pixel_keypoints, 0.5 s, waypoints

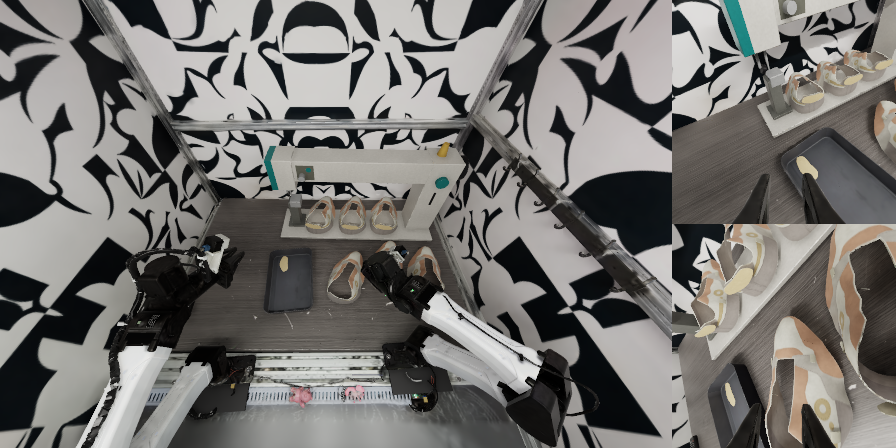R 112 144 706, -21 -12 97, 65 72 23, 26. L -292 86 609, 38 -47 80, 88 45 -15, 22. Camera 802, 1 -62 -78

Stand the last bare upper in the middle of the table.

R574570518543548502555560514 L365586500406548501397540499
